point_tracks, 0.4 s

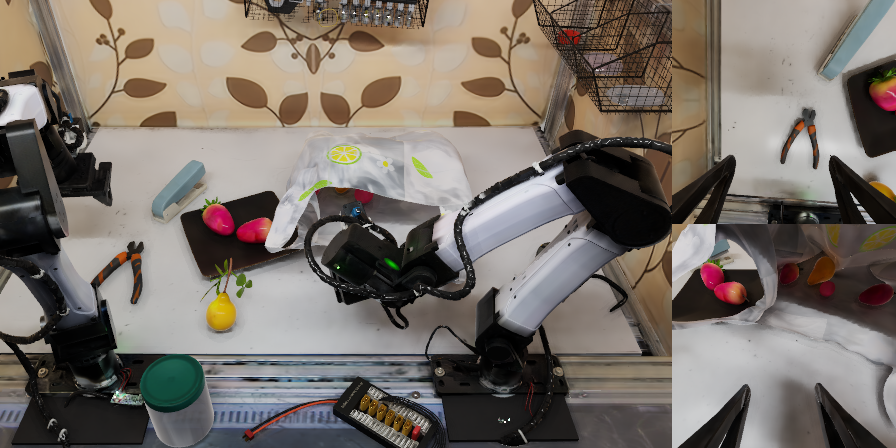R 31 74 965, -27 -6 96, 93 -27 24, 63. L -438 -39 981, -2 51 86, 100 -5 6, 92. Camera 756, 0 -76 -65
0: (378.9, 279.5, 0.850)
1: (331.3, 275.5, 0.955)
2: (377.3, 261.3, 0.975)
10: (49.4, 157.5, 0.878)
11: (111.7, 199.1, 0.984)
12: (44.0, 202.3, 0.978)

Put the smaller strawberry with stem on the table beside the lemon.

0: (373.4, 265.7, 0.906)
1: (332.3, 254.4, 1.011)
2: (368.2, 246.4, 1.028)
10: (49.4, 157.6, 0.878)
11: (111.6, 199.2, 0.984)
12: (44.0, 202.4, 0.978)
